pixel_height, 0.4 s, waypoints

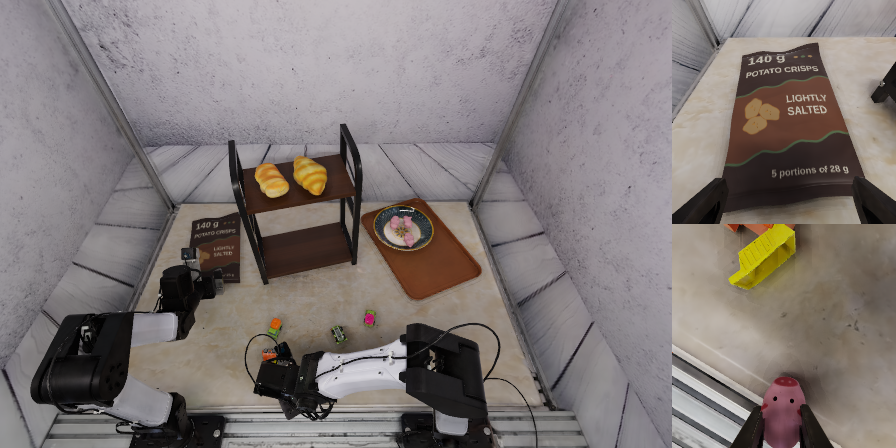R -96 852 205, -20 97 16, 85 9 52, 23. L -396 800 515, -12 48 87, 99 4 11, 87. Camera 886, -1 75 66, 100 1 0

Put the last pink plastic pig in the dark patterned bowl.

R337331092507532525494 L202274086
